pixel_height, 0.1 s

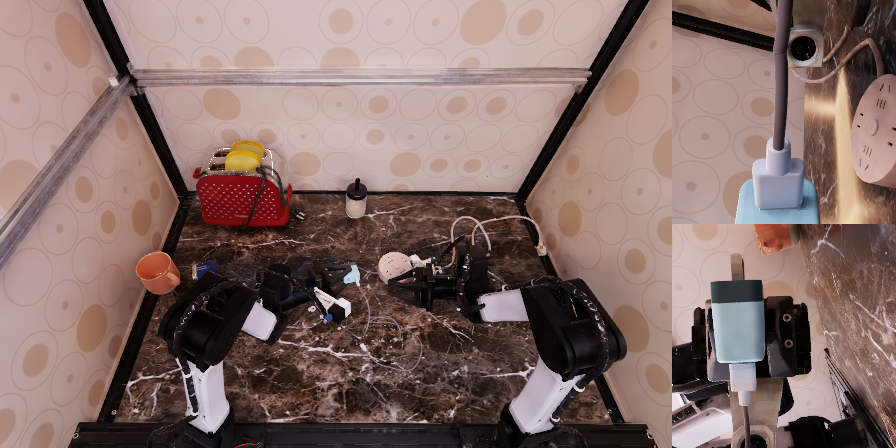R 143 755 434, -99 13 8, 10 96 -27, 29. L 29 753 466, 90 6 44, 5 97 -25, 27. Camera 885, 0 77 64, 100 -1 0

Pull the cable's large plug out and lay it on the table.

R389284140503503503501 L346276125498500501473
